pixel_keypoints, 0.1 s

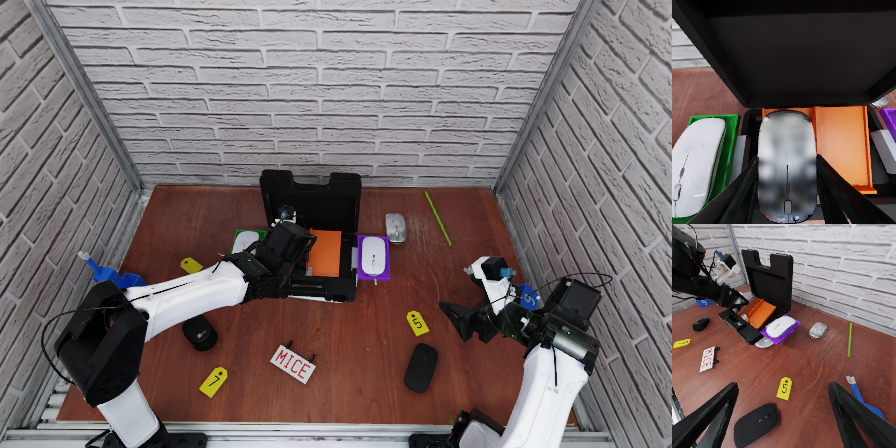R 241 132 722, -57 -31 76, 79 -46 41, 92. L -110 58 896, 5 -21 98, 100 8 -4, 56. Camera 881, 2 -63 -77

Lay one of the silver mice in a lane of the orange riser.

R683650500604627498644579502 L446557500470532500442530499
